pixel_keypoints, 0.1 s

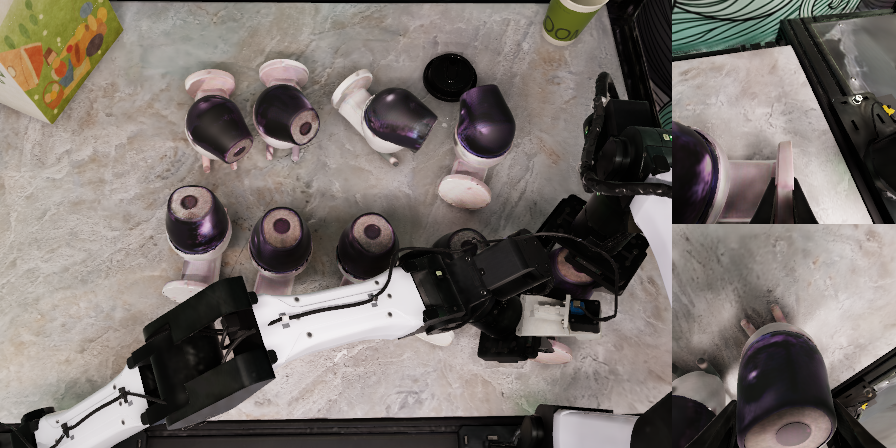R 298 54 743, 6 46 89, 76 55 -33, 67. L 269 153 763, 74 46 50, -26 87 -42, 12. Camera 828, 2 -37 -93

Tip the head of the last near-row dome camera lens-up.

R760495499709540496758584501 L652624500708688503710666496
